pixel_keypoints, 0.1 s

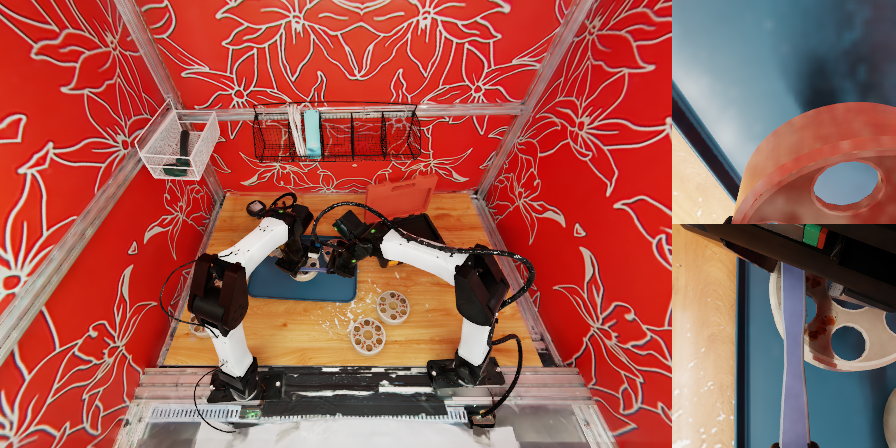R -18 140 835, -55 49 68, 9 -77 63, 12. L -125 149 875, 3 64 77, 48 -68 55, 41. Camera 865, -2 -64 -77

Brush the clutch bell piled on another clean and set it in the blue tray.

R517543502495571507496563498 L456537498465561493457576505
